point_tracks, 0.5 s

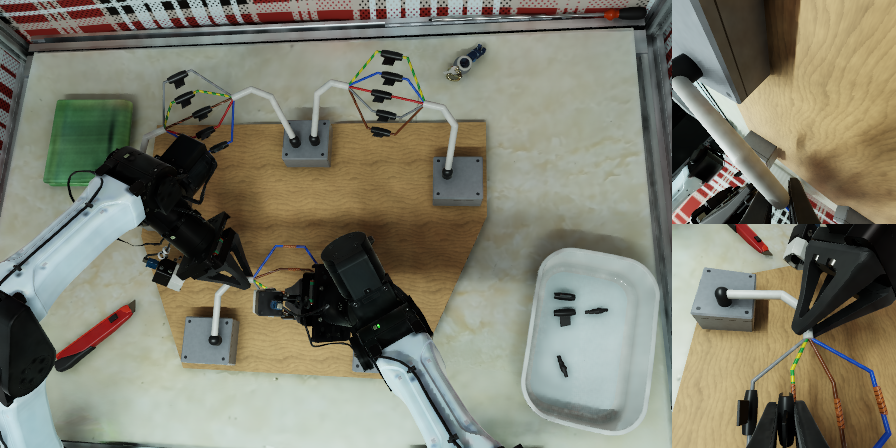R -61 107 862, -67 2 74, 5 -100 6, 10. L -139 82 896, 61 63 49, 12 -68 72, 10. Camera 942, -14 -26 -95
0: (350.9, 304.8, 0.773)
1: (293.2, 308.4, 0.861)
2: (294.3, 287.4, 0.863)
10: (184.5, 228.5, 0.838)
11: (245.4, 271.0, 0.907)
12: (240.7, 285.9, 0.885)

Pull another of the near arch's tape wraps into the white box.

0: (351.0, 303.2, 0.766)
1: (292.0, 303.6, 0.853)
2: (292.5, 289.6, 0.855)
10: (184.5, 228.5, 0.838)
11: (244.6, 273.4, 0.903)
12: (241.5, 283.4, 0.889)
